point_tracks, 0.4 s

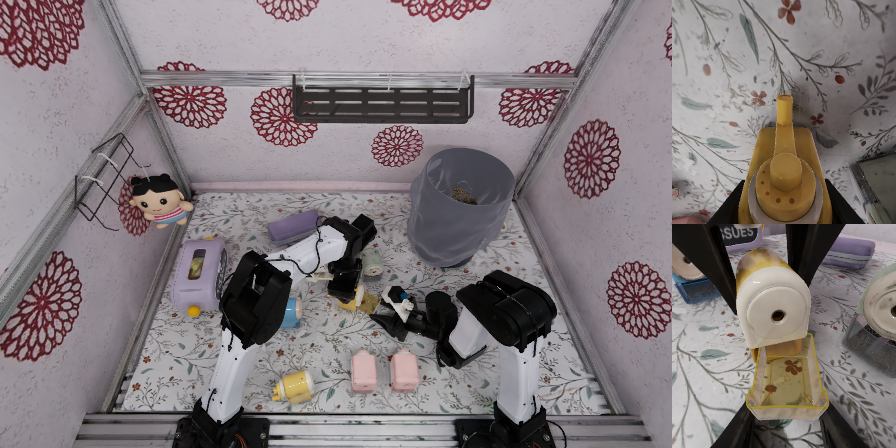R 115 230 933, -81 -14 57, 51 -66 56, 47. L 30 179 922, 9 65 75, 26 -74 62, 47. Camera 879, 0 -65 -76
0: (421.2, 323.3, 0.865)
1: (373.3, 319.8, 0.915)
2: (384.2, 300.0, 0.952)
10: (344.1, 265.9, 0.832)
11: (350.3, 280.8, 0.942)
12: (344.2, 302.5, 0.901)

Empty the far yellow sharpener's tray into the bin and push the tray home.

0: (421.0, 325.2, 0.861)
1: (373.2, 321.1, 0.912)
2: (383.5, 302.4, 0.947)
10: (344.1, 268.1, 0.839)
11: (349.6, 284.3, 0.947)
12: (344.6, 302.5, 0.912)
